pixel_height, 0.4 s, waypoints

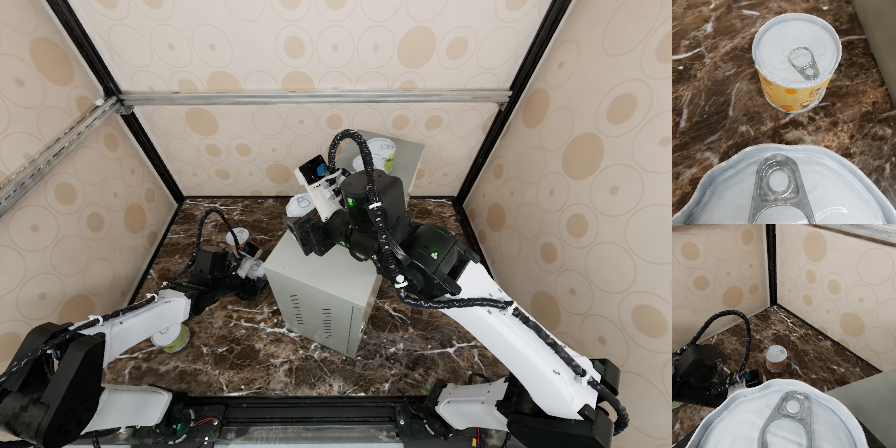R -56 366 337, -68 34 65, 69 0 73, 74. L -234 717 399, 39 71 59, 84 -1 -55, 74. Camera 799, 0 77 64, 100 0 0

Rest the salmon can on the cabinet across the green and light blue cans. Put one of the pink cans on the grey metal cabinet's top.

R332164488504518504484 L246245256500504500484
